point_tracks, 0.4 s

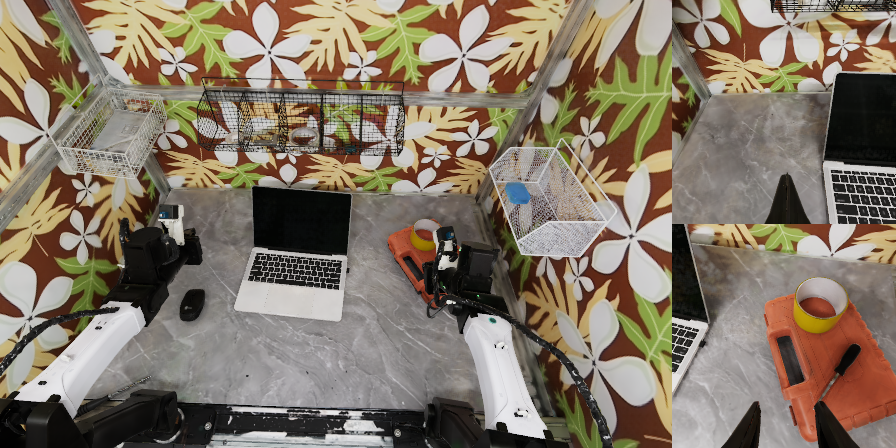R 239 103 809, -12 -19 97, 99 -11 10, 40. L -357 22 816, 3 -49 87, 100 3 -2, 0. Camera 888, 0 -61 -79
0: (456.1, 284.0, 0.692)
1: (421.4, 267.4, 0.806)
2: (444.7, 264.5, 0.812)
10: (169.2, 261.4, 0.712)
11: (195.9, 233.1, 0.816)
12: (187.9, 232.8, 0.817)

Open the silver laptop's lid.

done
